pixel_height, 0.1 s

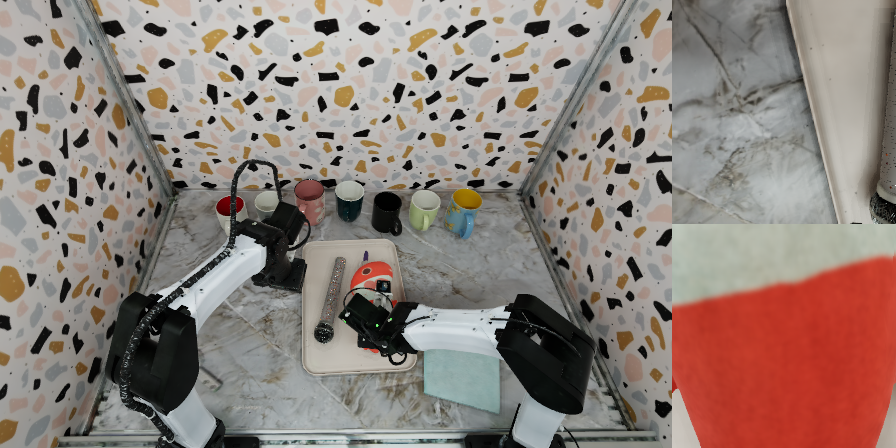R 109 848 377, 1 89 46, 100 2 -7, 42. L -109 746 448, 5 97 24, 98 0 -19, 59. Camera 882, 1 77 64, 100 -1 0

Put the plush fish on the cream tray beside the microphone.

R380329032503504497458 L285282136500500500501
